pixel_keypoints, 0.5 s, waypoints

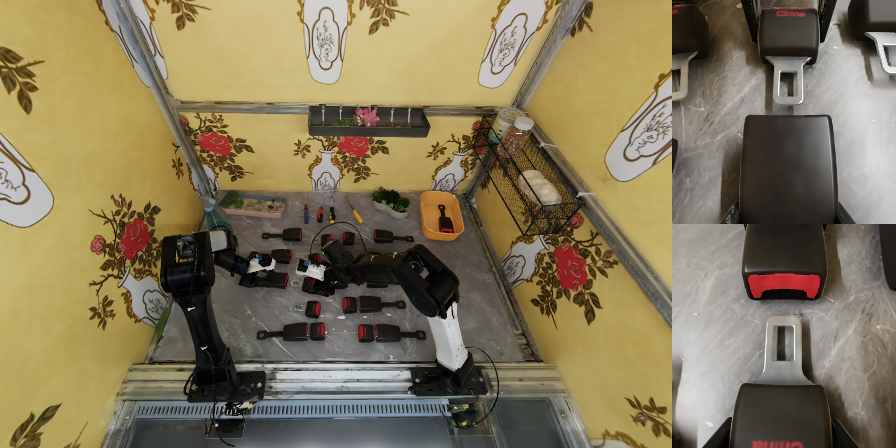R -82 209 962, -68 40 61, 12 -76 63, 51. L -229 190 968, 75 48 46, -10 77 -63, 48. Camera 899, 1 -63 -78

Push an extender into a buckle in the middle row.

R500575499475599505477581491 L405562501434592507438573495
